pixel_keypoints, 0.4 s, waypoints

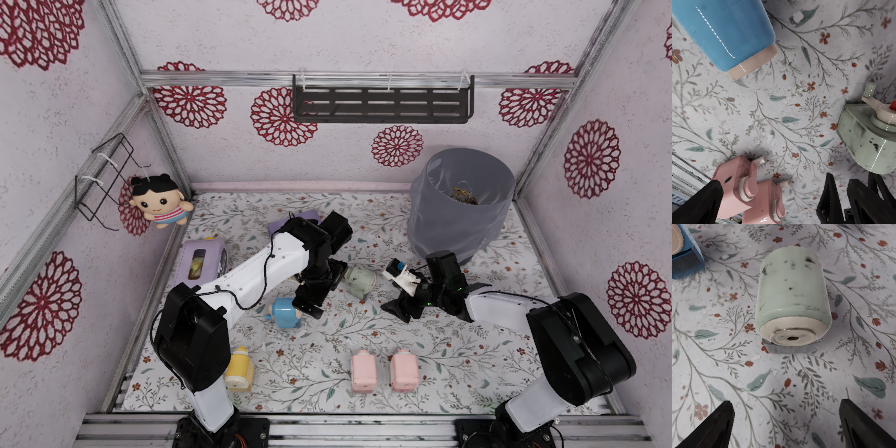R 147 189 914, -66 17 73, 48 -64 59, 76. L -25 173 814, 14 62 78, 47 -73 50, 88. Camera 879, 0 -65 -76

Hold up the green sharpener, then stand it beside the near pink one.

R600623540548632513563585515 L482568506502579505480636505
